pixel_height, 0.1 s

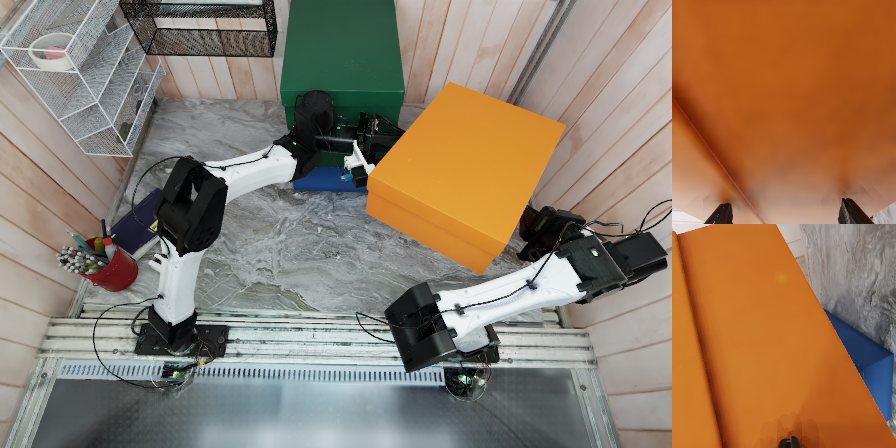R 354 579 359, -9 34 93, -27 90 -36, 0. L 133 585 517, 99 0 -14, 0 100 -6, 51. Camera 860, 0 87 49, 100 0 0

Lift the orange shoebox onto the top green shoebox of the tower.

R522194330513492512500 L409147314502516499499
